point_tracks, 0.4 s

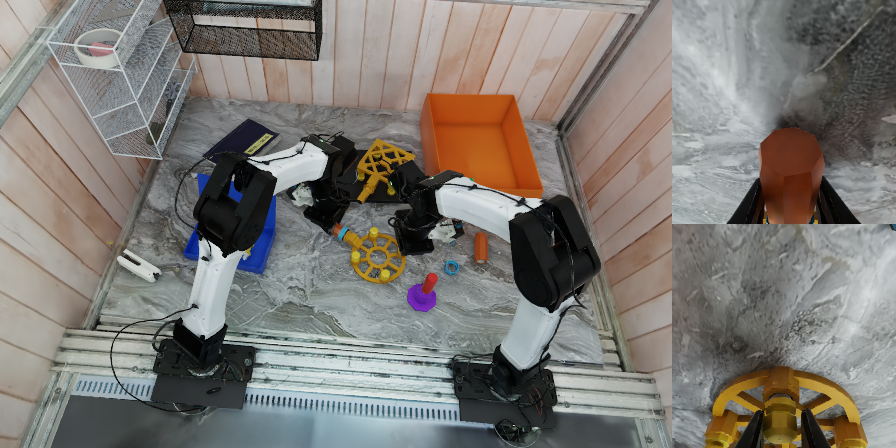R 157 54 966, -13 47 87, 15 88 -45, 25. L -9 4 1016, 13 60 79, 57 -70 43, 30. Camera 894, 1 -52 -85
0: (419.3, 222.6, 0.861)
1: (401.4, 238.6, 0.976)
2: (405.7, 255.9, 0.956)
10: (324.9, 193.5, 0.920)
11: (338.0, 218.5, 1.026)
12: (326.3, 232.8, 1.005)

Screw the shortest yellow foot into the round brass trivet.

0: (417.9, 221.8, 0.862)
1: (398.5, 236.4, 0.978)
2: (407.9, 257.3, 0.955)
10: (324.8, 193.7, 0.920)
11: (334.4, 222.9, 1.019)
12: (329.7, 228.7, 1.011)
